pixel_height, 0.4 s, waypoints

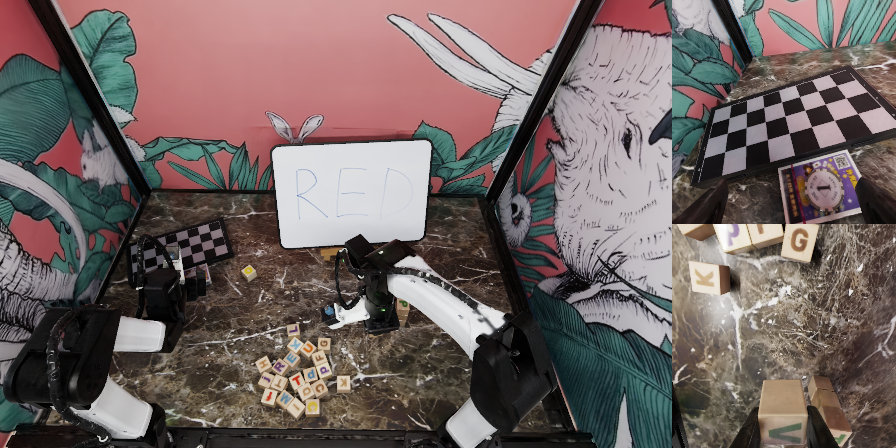R 97 761 343, 1 100 -1, -16 1 99, 29. L -396 808 504, -30 40 87, 95 23 22, 93. Camera 893, 1 77 64, 100 -2 0

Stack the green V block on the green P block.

R404293152499526500471
